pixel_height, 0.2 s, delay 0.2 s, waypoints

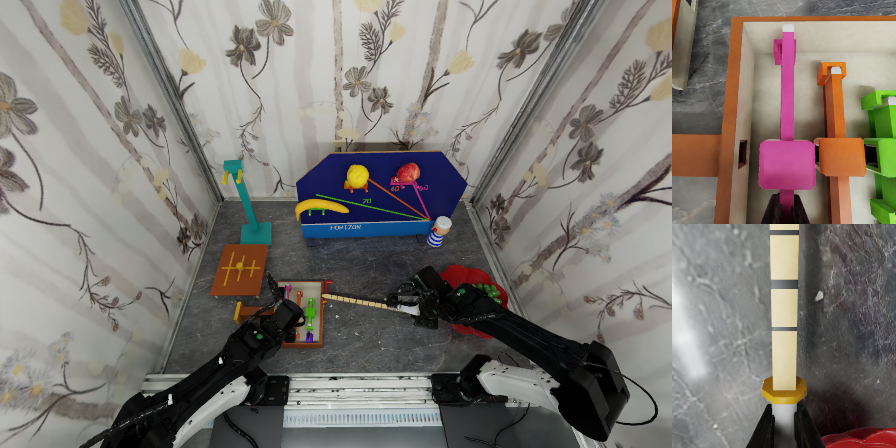R 253 821 317, -15 95 27, 18 -24 95, 14. L -153 862 300, 0 83 56, 100 1 0, 8. Camera 912, 1 78 63, 100 -1 0

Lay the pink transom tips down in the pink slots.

R414311092500500500486 L283321045499499502492
